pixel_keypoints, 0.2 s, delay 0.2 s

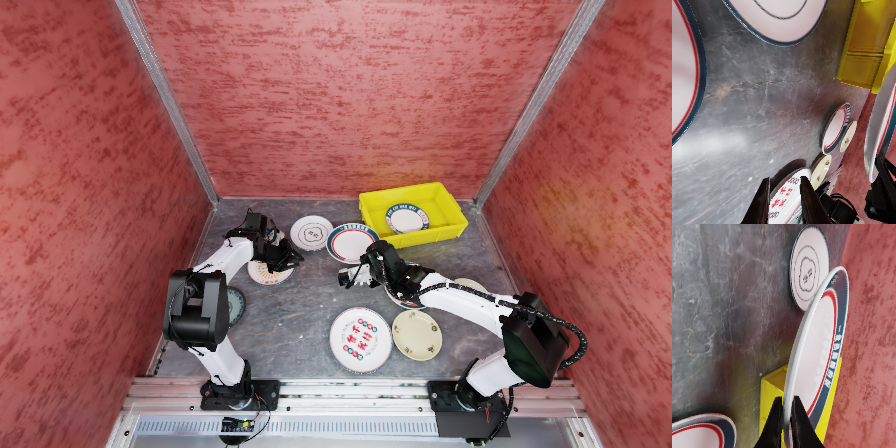R 88 115 868, -33 -14 93, -22 -95 -22, 5. L -122 120 903, 67 28 69, 66 -66 -37, 22. Camera 889, 1 -64 -77

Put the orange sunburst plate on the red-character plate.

R554546502540532505539525508 L429562492457555520449573513
